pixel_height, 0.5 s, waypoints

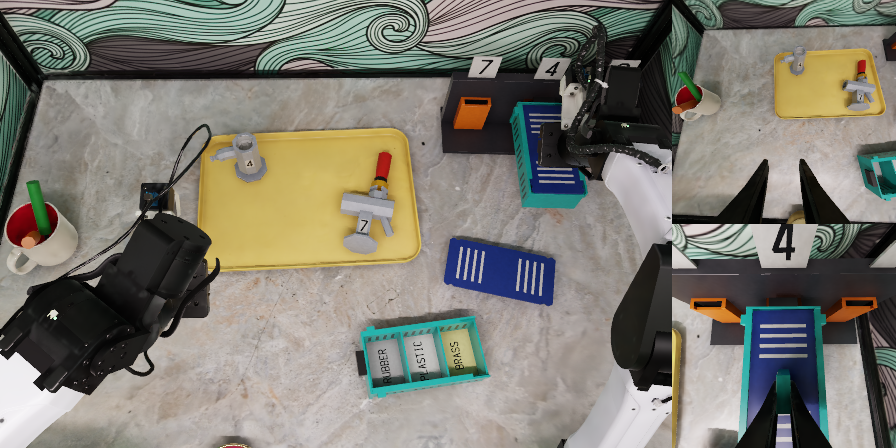R 357 783 515, 2 83 56, 100 -1 -3, 12. L -190 662 255, -2 80 60, 100 1 2, 35. Camera 901, 0 90 43, 100 0 0

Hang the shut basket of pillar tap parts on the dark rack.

R554147110498499501488 L179268238500500501501
